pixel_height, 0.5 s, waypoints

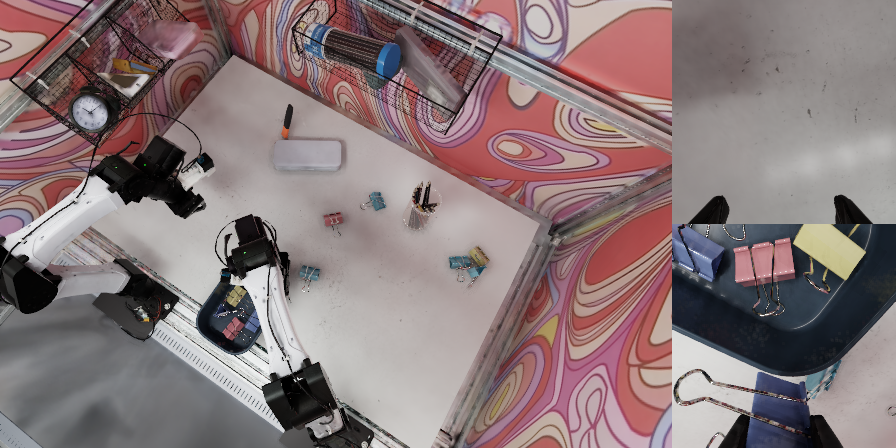R -134 905 144, 5 100 -2, 2 2 100, 30. L -360 901 356, 21 96 18, 68 -1 -73, 56. Camera 1037, 0 95 30, 100 0 0

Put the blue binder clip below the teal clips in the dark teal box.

R246292129502502507470 L194198137500500500501
